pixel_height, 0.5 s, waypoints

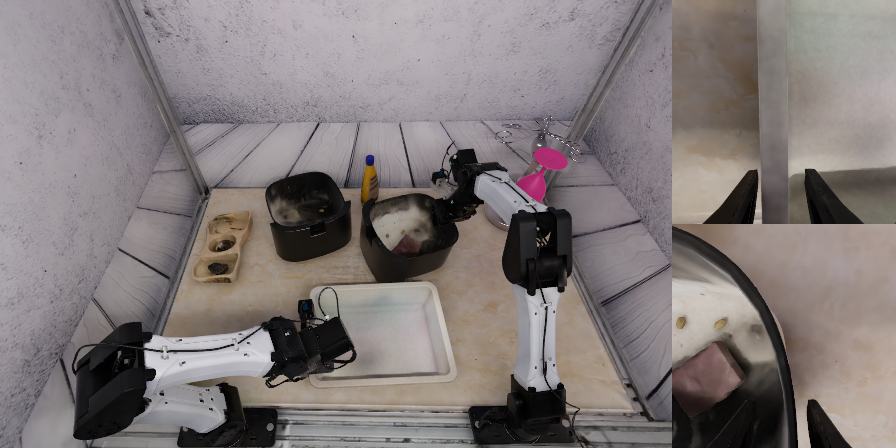R 279 788 685, -17 95 27, 95 8 32, 36. L -72 810 309, 9 92 38, 99 -11 3, 32. Camera 880, -2 76 65, 100 3 0

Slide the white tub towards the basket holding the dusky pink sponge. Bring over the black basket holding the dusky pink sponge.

R442221091500500500469 L314356070500500500488
